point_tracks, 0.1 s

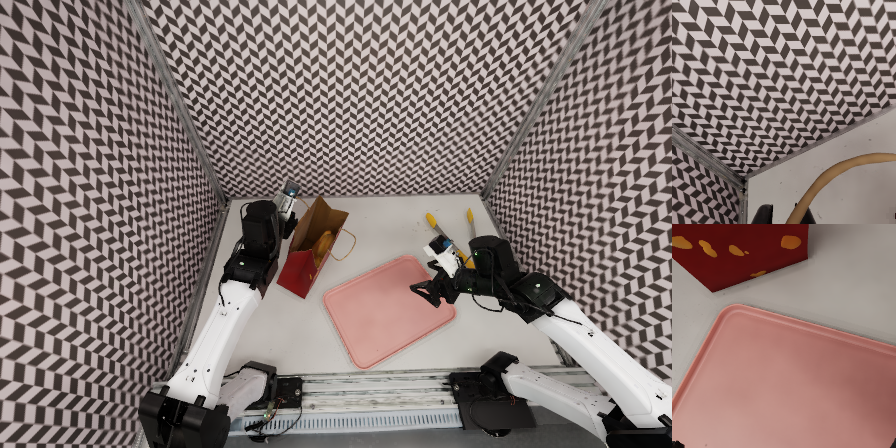R 225 135 707, -64 7 77, 65 -50 58, 92. L -149 -56 710, -4 -62 78, 86 39 35, 8. Camera 881, 0 -62 -78
0: (471.2, 281.2, 0.614)
1: (413.2, 290.8, 0.674)
2: (433.5, 264.1, 0.739)
10: (271.3, 232.2, 0.616)
11: (283.3, 204.4, 0.715)
12: (273.1, 199.9, 0.705)

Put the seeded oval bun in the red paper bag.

0: (471.3, 281.2, 0.614)
1: (413.1, 291.0, 0.673)
2: (433.7, 264.0, 0.739)
10: (260.3, 228.0, 0.627)
11: (275.9, 203.4, 0.729)
12: (266.1, 199.1, 0.722)
